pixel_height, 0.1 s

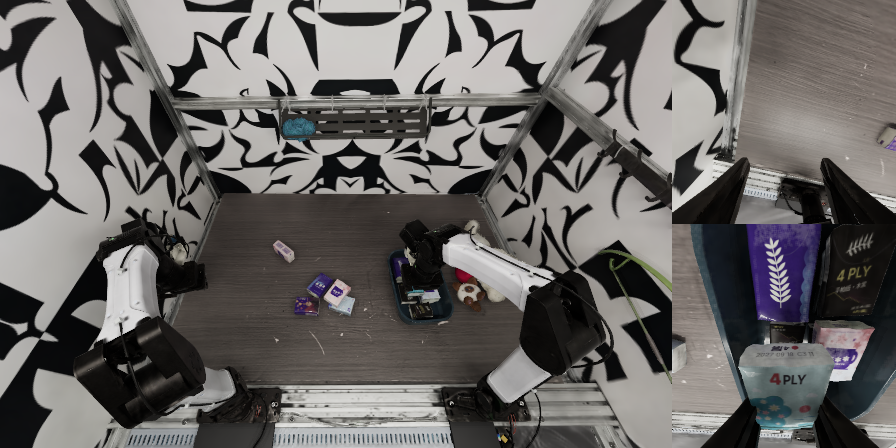R 229 714 333, -2 100 0, 100 2 7, 40. L -388 638 295, -3 99 13, 97 -1 26, 70. Camera 801, 0 78 63, 100 0 0

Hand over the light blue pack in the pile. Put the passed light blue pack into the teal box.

R413289078500500500493 L189288164501500500501
